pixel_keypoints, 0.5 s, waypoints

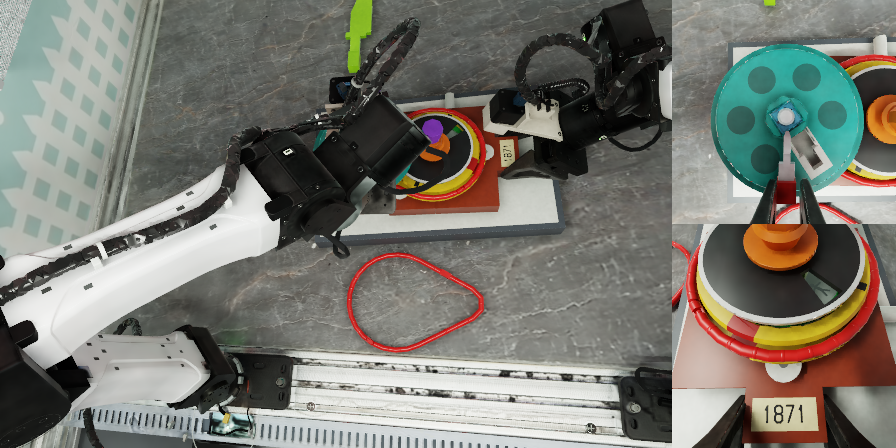R 238 -95 695, -55 25 80, 4 -95 32, 50. L 29 -59 645, 17 -20 96, 98 -2 -18, 12. Camera 712, -20 -31 -93

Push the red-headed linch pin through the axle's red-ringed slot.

R756343500673411510672382491 L507436499531418500515419497
